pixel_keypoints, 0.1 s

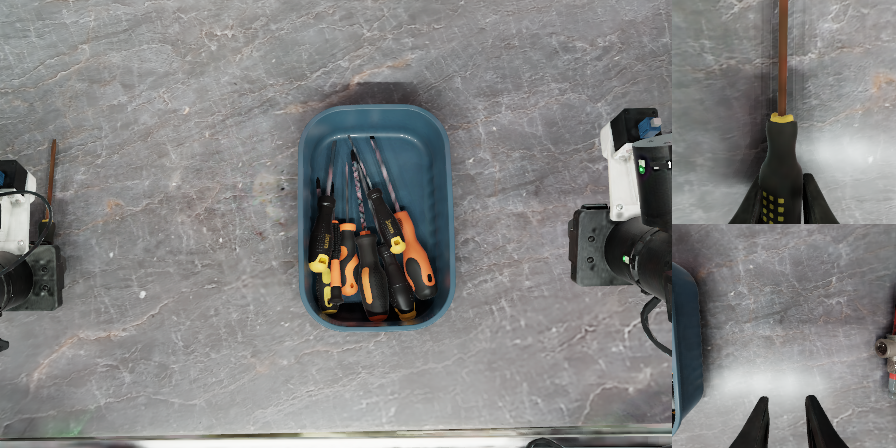R 249 5 661, -6 -18 98, 100 -3 5, 28. L -326 47 756, -1 -9 100, 100 -1 0, 27. Camera 777, 0 -16 -99

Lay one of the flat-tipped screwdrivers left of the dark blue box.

R819548500731508500778506500 L154593498217563498199564499
